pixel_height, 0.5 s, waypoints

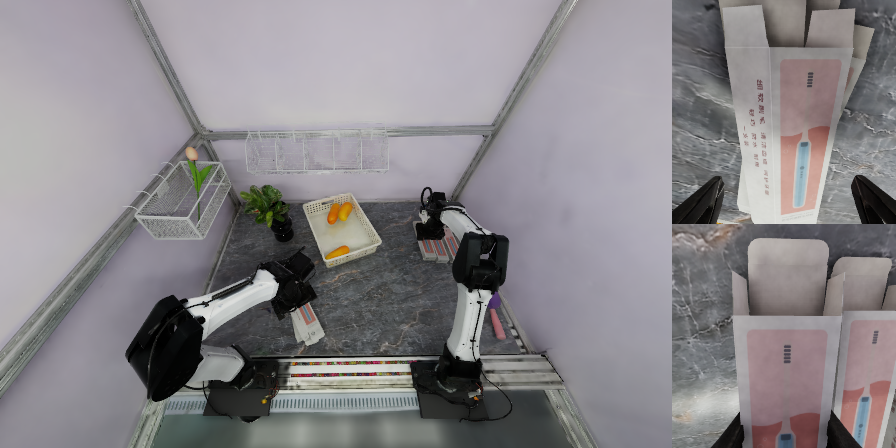R 384 745 534, 6 97 22, 100 -6 0, 47. L -135 739 243, 7 100 2, 85 -7 52, 88. Camera 791, 0 77 64, 100 0 0

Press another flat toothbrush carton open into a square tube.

R423240028497499500489 L300307027501502499502
